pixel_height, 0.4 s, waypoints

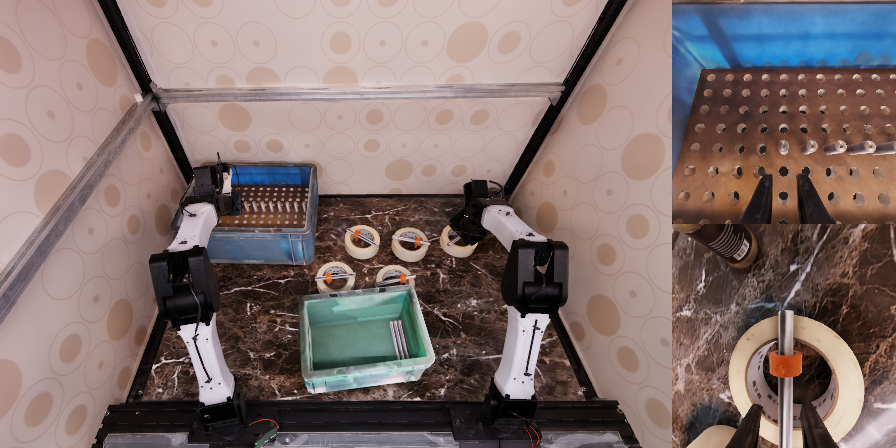R 405 817 644, 12 91 40, 59 26 -76, 26. L -323 727 694, 1 70 72, 100 0 -1, 20. Camera 886, 0 77 64, 100 0 0

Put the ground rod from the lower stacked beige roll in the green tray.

R459238042499500500499 L233203159500500500499
